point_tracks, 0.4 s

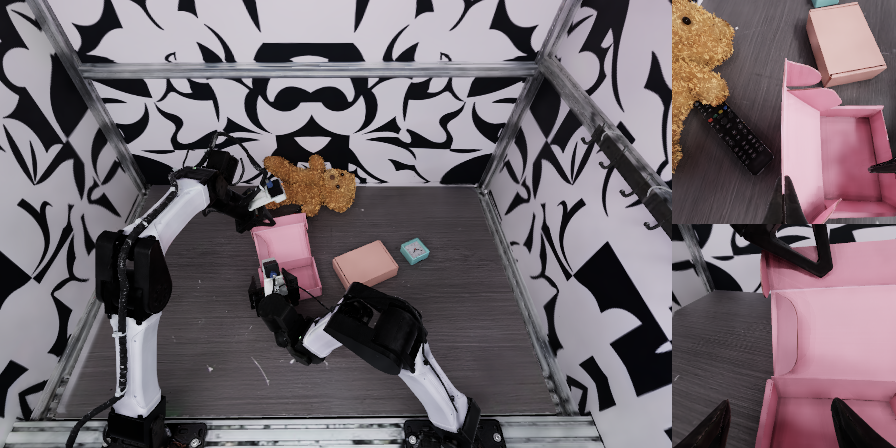R -169 133 912, -36 -58 74, 93 -22 28, 73. L -169 -4 934, 61 36 70, 25 76 -60, 1. Camera 878, 1 -63 -78
0: (280.7, 312.8, 0.824)
1: (250.5, 281.7, 0.899)
2: (287.0, 272.0, 0.925)
10: (232.6, 204.1, 0.850)
11: (271.0, 225.5, 0.928)
12: (269.9, 219.4, 0.941)

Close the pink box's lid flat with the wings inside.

0: (278.5, 308.3, 0.828)
1: (246.1, 278.1, 0.897)
2: (282.5, 267.2, 0.927)
10: (234.3, 204.4, 0.853)
11: (272.6, 225.6, 0.931)
12: (271.4, 219.8, 0.943)
